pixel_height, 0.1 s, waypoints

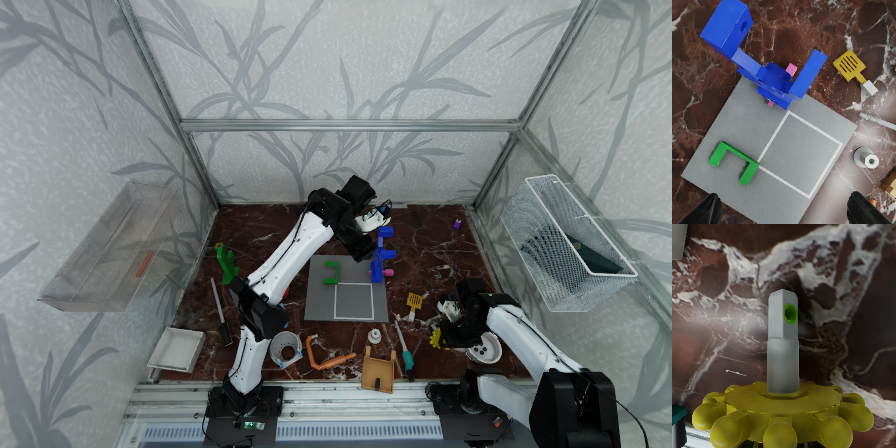R 325 848 250, -21 97 -6, 97 22 7, 24. L 72 623 440, 37 90 22, 51 0 -86, 70. Camera 894, 0 77 64, 100 0 0

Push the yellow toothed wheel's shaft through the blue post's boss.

R449345069500501501476 L362246270500500500501
